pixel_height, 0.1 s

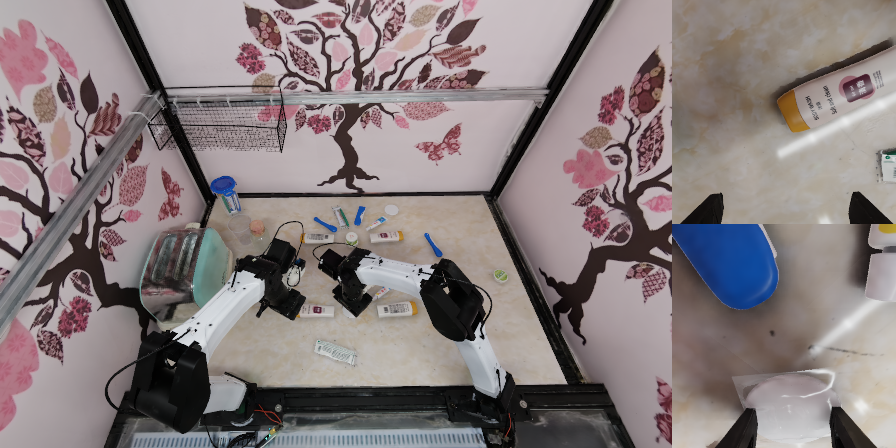R 36 868 387, -1 100 -1, 72 0 -69, 42. L -149 782 358, 8 99 15, 88 0 -47, 73. Camera 881, -1 77 64, 100 1 0

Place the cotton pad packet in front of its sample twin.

R352305034500500499485 L286305099500500500501
